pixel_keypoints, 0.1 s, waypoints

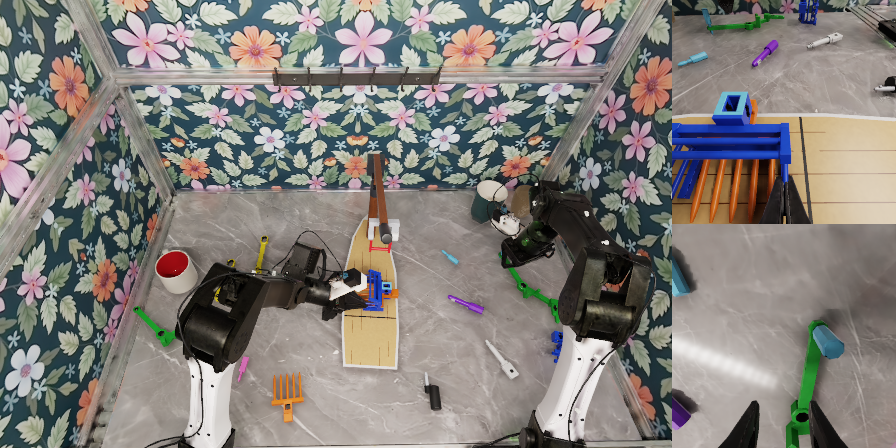R 446 95 993, -8 53 84, 91 -30 28, 36. L 62 192 936, 91 30 29, -6 78 -63, 4. Camera 900, 0 -63 -78

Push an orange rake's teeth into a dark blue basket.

R702522510670566506690555506 L480601499525624503526615498
